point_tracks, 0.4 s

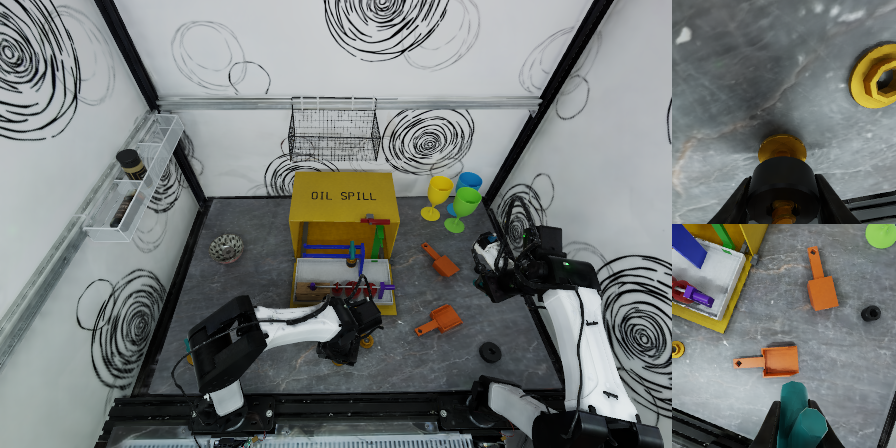R 364 147 754, -18 23 96, 93 -27 24, 21. L 8 354 824, 0 65 76, 97 18 -16, 44. Camera 901, 1 -64 -77
0: (519.6, 280.5, 0.639)
1: (476.3, 285.8, 0.749)
2: (489.8, 280.5, 0.759)
10: (339.2, 339.1, 0.732)
11: (350.4, 357.8, 0.819)
12: (327.5, 352.0, 0.829)

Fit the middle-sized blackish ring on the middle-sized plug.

0: (519.6, 280.6, 0.639)
1: (478.3, 285.0, 0.751)
2: (487.8, 281.3, 0.758)
10: (340.0, 341.1, 0.749)
11: (348.2, 358.9, 0.837)
12: (329.8, 354.1, 0.845)
